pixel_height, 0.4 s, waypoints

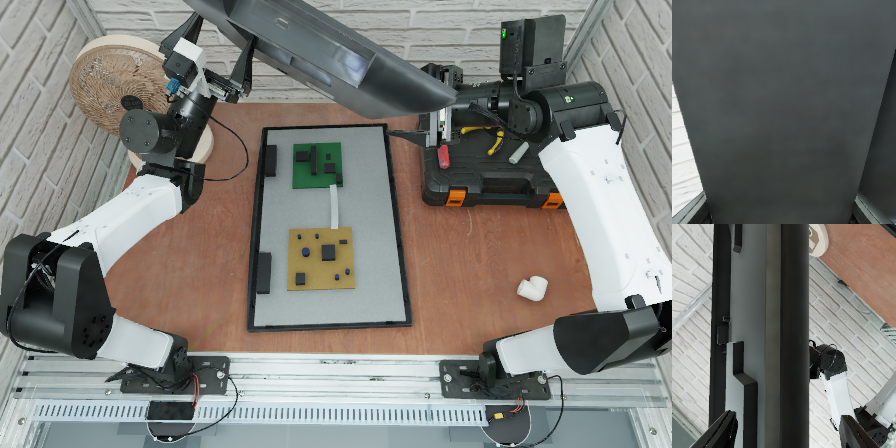R 82 428 445, -89 34 31, 2 70 -72, 59. L -165 358 534, 48 -61 63, 88 35 -32, 73. Camera 824, -1 86 50, 100 1 0

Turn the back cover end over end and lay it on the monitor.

R396110398501500500501 L225029468501501500459
